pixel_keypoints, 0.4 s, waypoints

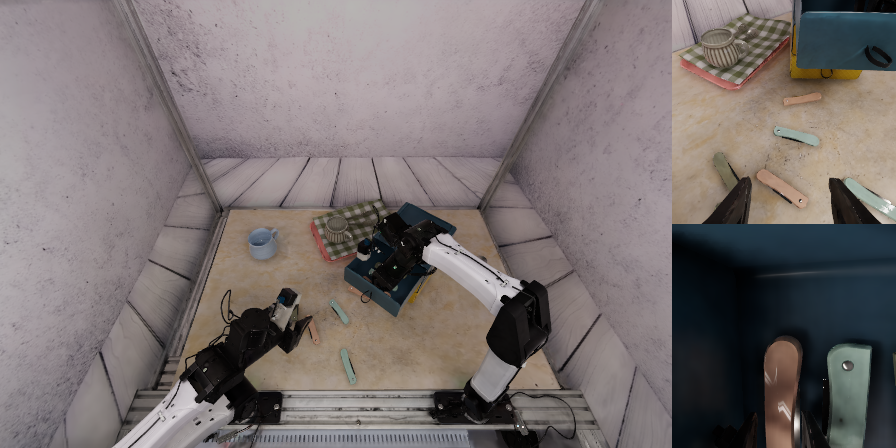R 121 176 808, -36 64 68, 62 -39 68, 30. L -93 234 734, 57 -21 80, 78 44 -45, 48. Camera 903, 0 -66 -75

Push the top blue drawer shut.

R568542439544588446551577440 L429670500475647497454622502
